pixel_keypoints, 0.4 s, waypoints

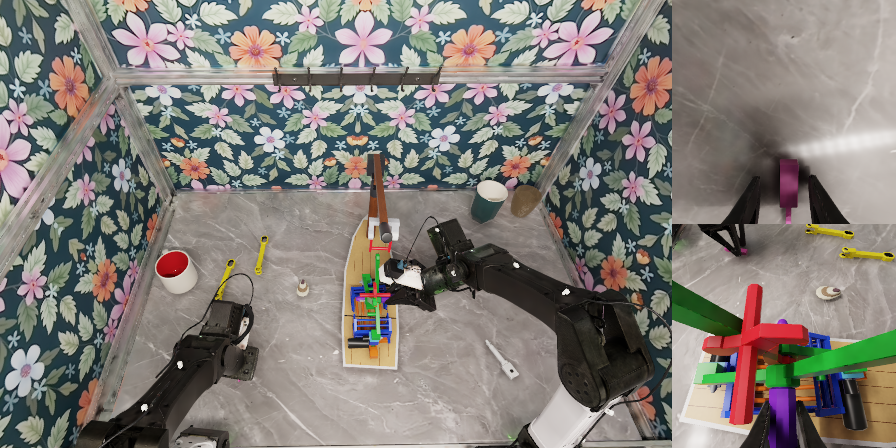R 122 163 870, -76 41 50, -3 -79 61, 17. L -212 313 881, 4 39 92, 99 13 -10, 36. Camera 900, 0 -63 -78

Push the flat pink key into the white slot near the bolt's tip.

R602581498555616505554602495 L391701502417708502397704502
